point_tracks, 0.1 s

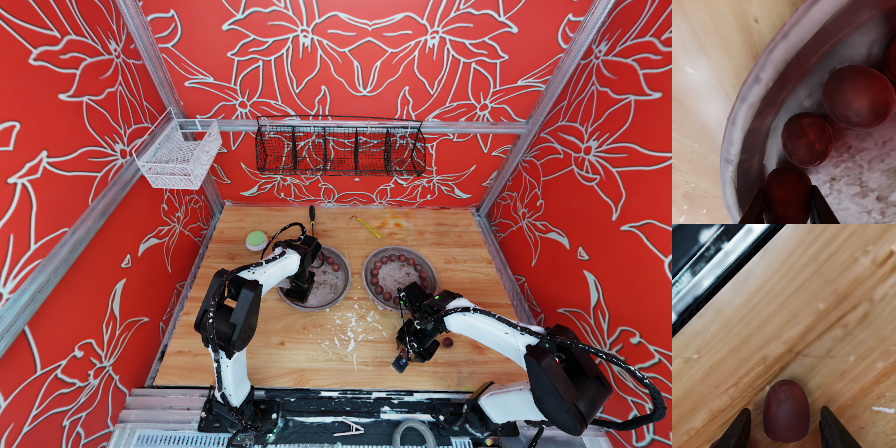R 204 371 784, -23 76 61, -72 -55 42, 42. L -109 239 890, -1 66 75, 30 -72 63, 29. Camera 861, 1 -66 -75
0: (424.6, 330.8, 0.711)
1: (416.0, 360.8, 0.771)
2: (398.1, 344.7, 0.797)
10: (299.1, 278.3, 0.800)
11: (305.4, 290.5, 0.906)
12: (299.7, 303.7, 0.875)

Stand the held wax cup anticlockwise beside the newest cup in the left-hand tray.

0: (422.1, 329.6, 0.719)
1: (414.8, 360.7, 0.775)
2: (396.9, 345.0, 0.803)
10: (300.4, 277.6, 0.807)
11: (306.1, 290.8, 0.910)
12: (301.1, 302.3, 0.883)
